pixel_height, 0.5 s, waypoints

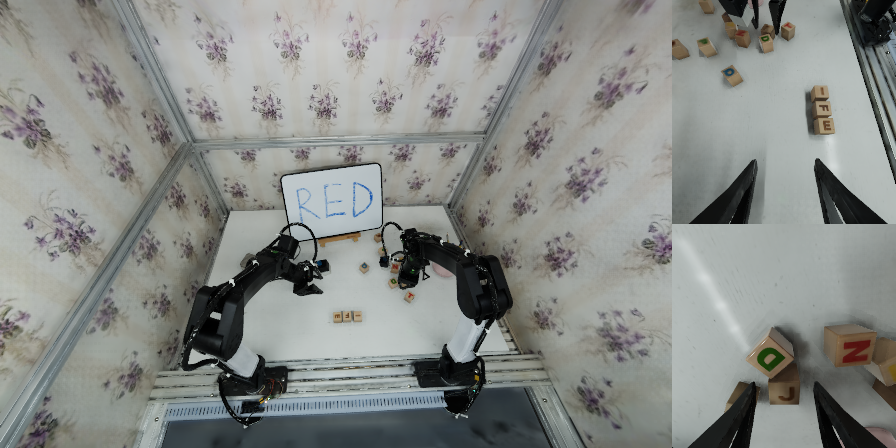R 260 873 466, -11 99 2, 33 1 94, 53. L -60 793 407, 70 72 2, 4 -2 -100, 52. Camera 910, 0 76 66, 100 0 0

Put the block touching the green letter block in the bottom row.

R403282029500501500499 L320285116500500500501
